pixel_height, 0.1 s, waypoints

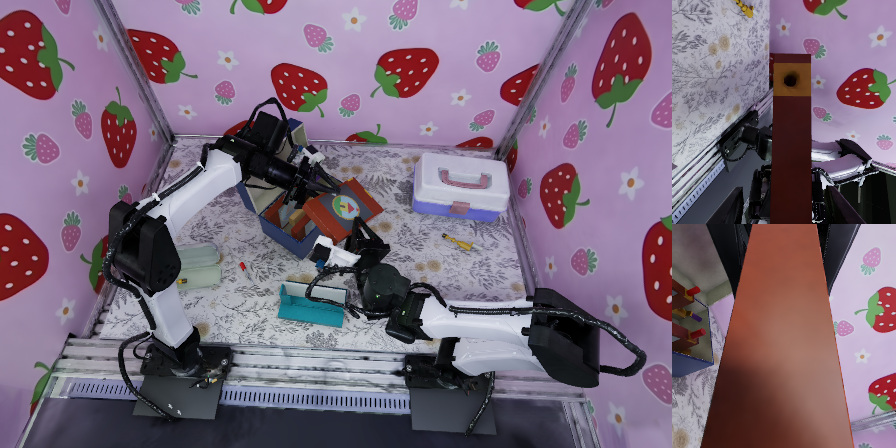R 51 649 431, -19 -3 98, 37 -93 4, 20. L -7 629 492, 90 38 -22, 40 -92 3, 49. Camera 911, 1 83 56, 100 -1 0

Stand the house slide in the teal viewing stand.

R356226262500499501480 L330197283501500499501
